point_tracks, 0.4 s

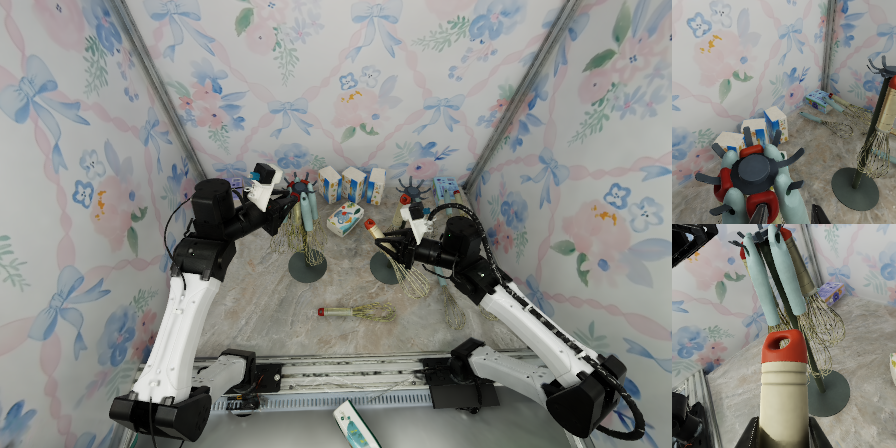R 116 40 703, -89 -22 39, 45 -41 79, 26. L -109 -60 647, 65 -43 62, 73 57 -37, 26. Camera 913, 3 -60 -80
0: (431.0, 252.2, 0.656)
1: (379.2, 243.9, 0.685)
2: (385.0, 235.7, 0.721)
10: (244.7, 219.9, 0.572)
11: (295.7, 203.3, 0.638)
12: (282.3, 192.7, 0.655)

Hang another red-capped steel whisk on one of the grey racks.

0: (414.4, 234.8, 0.628)
1: (363.2, 221.7, 0.660)
2: (366.2, 218.0, 0.676)
10: (244.7, 219.9, 0.572)
11: (295.8, 203.3, 0.638)
12: (282.3, 192.7, 0.655)
